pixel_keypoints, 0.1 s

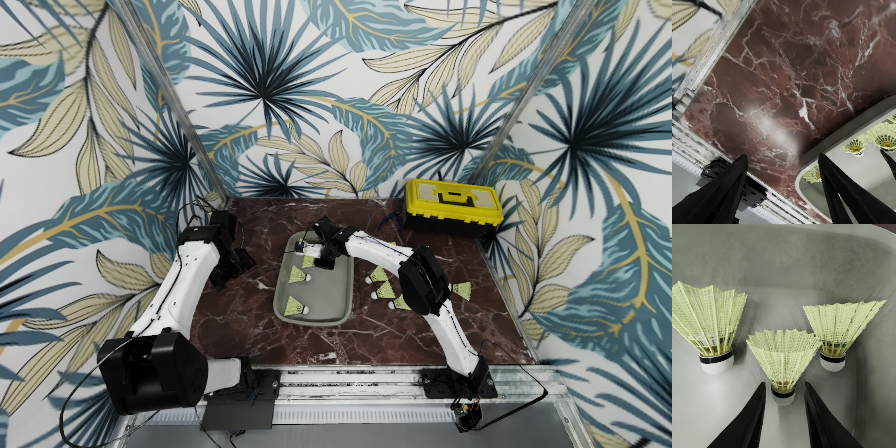R -66 139 860, -42 41 81, 13 -86 50, 40. L -299 158 685, -13 52 84, 71 -55 45, 73. Camera 798, 2 -62 -78

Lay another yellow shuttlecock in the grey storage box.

R494541496481566498483548492 L391555500416562503387594497
